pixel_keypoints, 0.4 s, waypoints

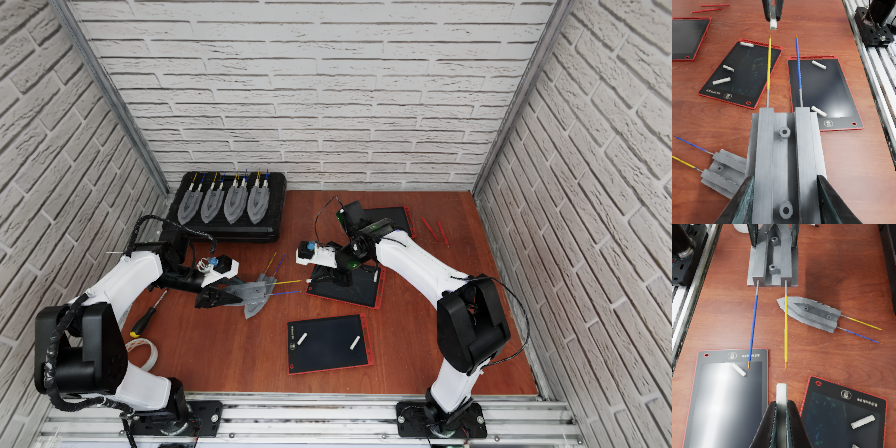R -48 134 831, -70 50 52, -7 -77 64, 5. L -244 168 831, 81 33 48, 7 77 -64, 42. Camera 910, 1 -63 -78

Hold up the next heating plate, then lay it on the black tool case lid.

R511548503478585506478575501 L354583500402606517403595485
